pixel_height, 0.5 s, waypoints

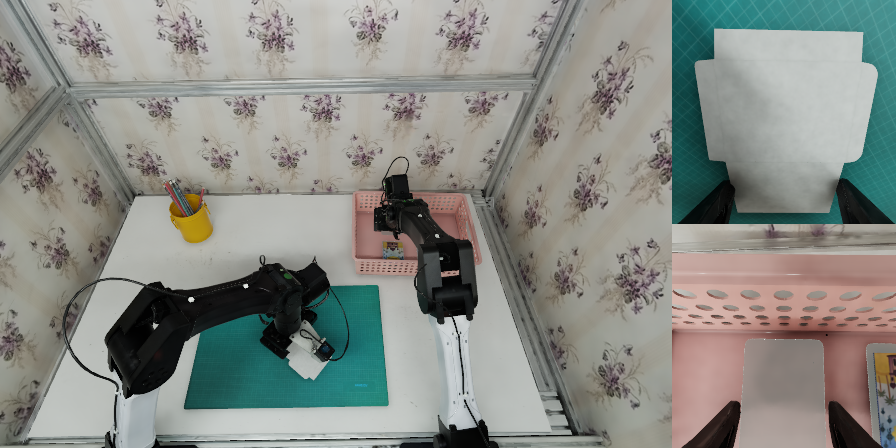R 160 850 721, 1 83 56, 100 1 -4, 60. L -107 853 360, -1 100 -2, -59 -2 -81, 68. Camera 881, 0 76 64, 100 0 0

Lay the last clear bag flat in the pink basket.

R391225021499500500497 L290341021500498501497
